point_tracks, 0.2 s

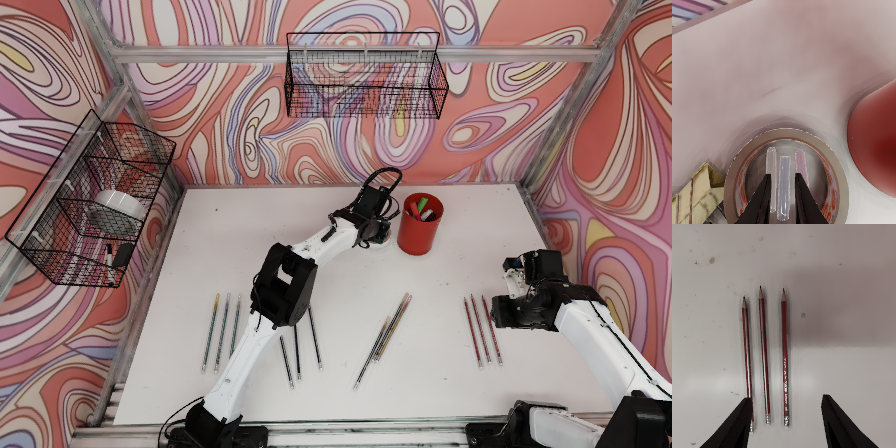R 387 209 836, 0 34 94, 100 0 0, 50. L 115 10 1065, 30 2 95, 88 37 -29, 19. Camera 875, 0 -63 -78
0: (531.5, 309.1, 0.723)
1: (489.9, 315.4, 0.836)
2: (520.5, 315.2, 0.836)
10: (366.1, 226.7, 0.951)
11: (381.5, 229.9, 1.059)
12: (369.3, 225.0, 1.071)

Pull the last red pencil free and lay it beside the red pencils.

0: (531.4, 309.0, 0.723)
1: (489.9, 315.4, 0.836)
2: (520.5, 315.2, 0.836)
10: (360.2, 218.5, 0.861)
11: (385.7, 218.1, 0.962)
12: (361.8, 208.8, 0.983)
